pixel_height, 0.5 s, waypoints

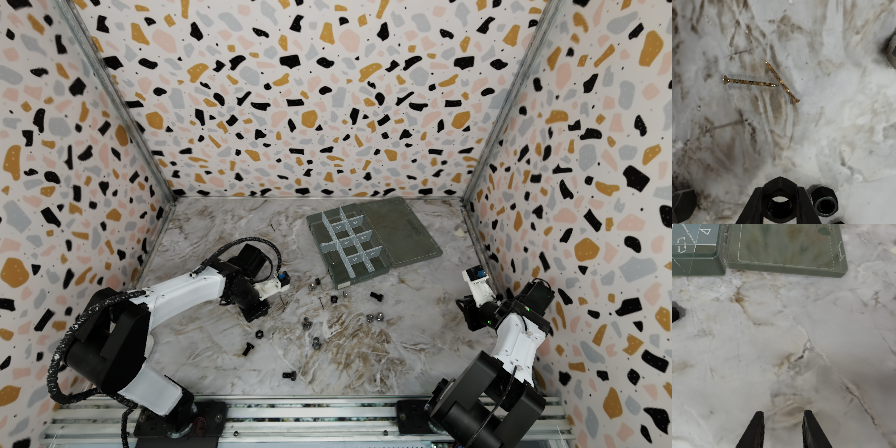R 346 760 382, -25 69 68, 94 0 35, 25. L -198 829 387, 20 97 11, 57 -2 -82, 20. Camera 883, 1 76 65, 100 -1 0

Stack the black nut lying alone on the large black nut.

R463301124500500500499 L257323052505498499480
